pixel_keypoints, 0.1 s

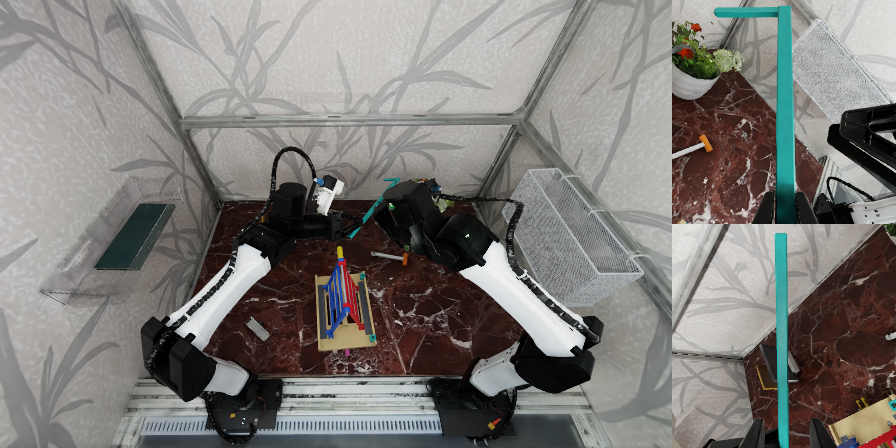R 111 -27 652, -23 -29 93, 65 66 37, 26. L 51 -3 681, 91 -7 40, 41 11 -91, 11. Camera 888, -1 -64 -77

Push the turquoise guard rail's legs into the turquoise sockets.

R566501529536468522550490526 L475503501522499510518498495
